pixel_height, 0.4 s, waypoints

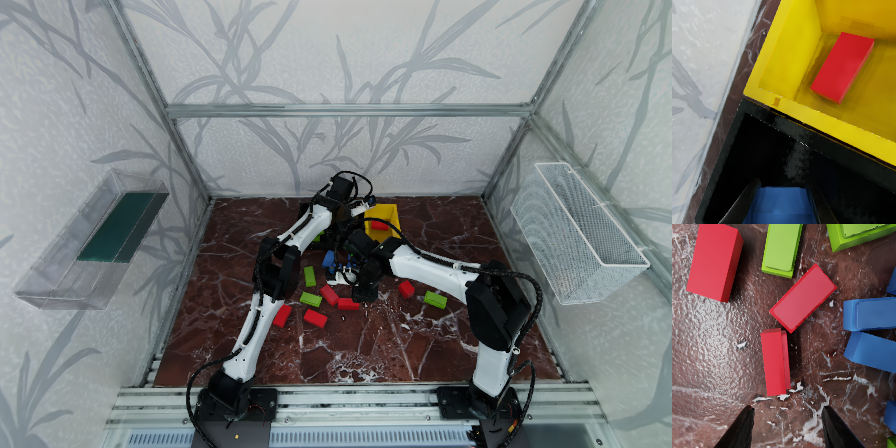R 62 798 398, -26 96 6, 11 -3 99, 45. L 54 797 694, 35 78 53, 34 42 -84, 31. Camera 884, 0 77 64, 100 0 0

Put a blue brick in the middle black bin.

R354297064496491500501 L353219054508504498469
